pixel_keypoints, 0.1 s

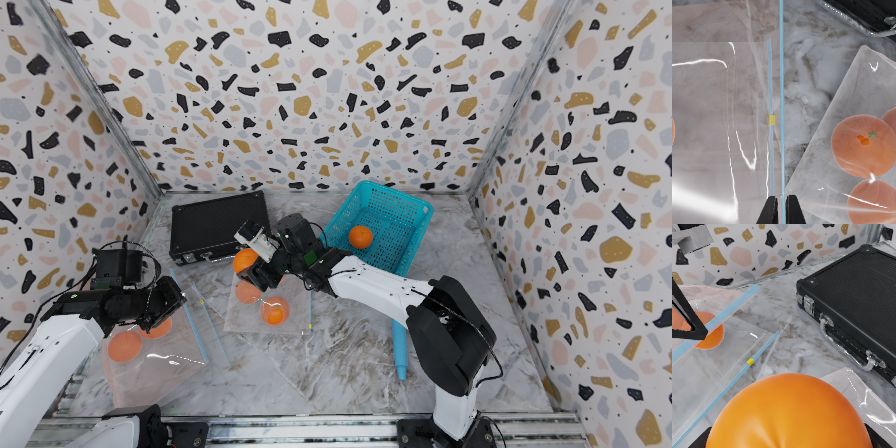R -202 92 705, -86 10 50, 32 -66 68, 70. L -364 179 707, 14 19 97, 74 -67 2, 3. Camera 792, 2 -64 -77

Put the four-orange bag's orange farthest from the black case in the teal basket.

R468546491419564508440528500 L319616536353612531348618529
